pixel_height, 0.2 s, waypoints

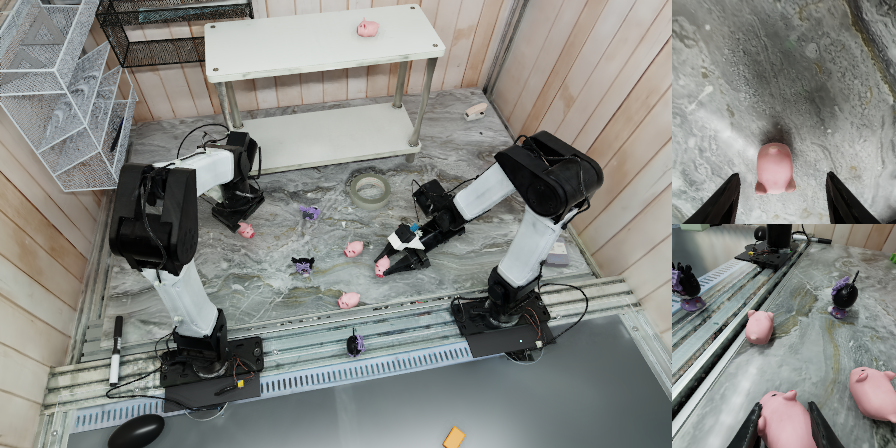R 111 798 453, -83 37 -41, -47 -8 88, 32. L -221 783 570, -10 98 16, 57 -8 82, 59. Camera 831, 0 81 58, 100 0 0

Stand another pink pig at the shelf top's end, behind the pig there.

R385254071511504508482 L242210091519510496500
